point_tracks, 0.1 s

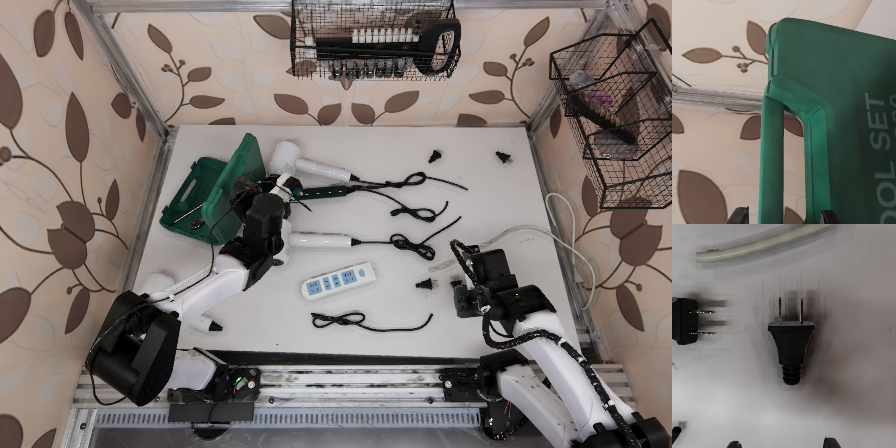R 301 171 902, -3 13 99, 99 -10 4, 33. L -208 -83 878, -42 -68 61, 27 55 79, 31. Camera 946, -2 -47 -88
0: (487.6, 301.4, 0.783)
1: (454.9, 299.2, 0.901)
2: (477.6, 296.7, 0.903)
10: (259.4, 223.2, 0.805)
11: (248.4, 194.0, 0.898)
12: (238.1, 179.9, 0.857)

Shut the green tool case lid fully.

0: (482.8, 293.1, 0.815)
1: (452.0, 292.5, 0.933)
2: (474.1, 290.0, 0.935)
10: (258.8, 209.5, 0.824)
11: (244.3, 183.4, 0.915)
12: (234.2, 169.4, 0.874)
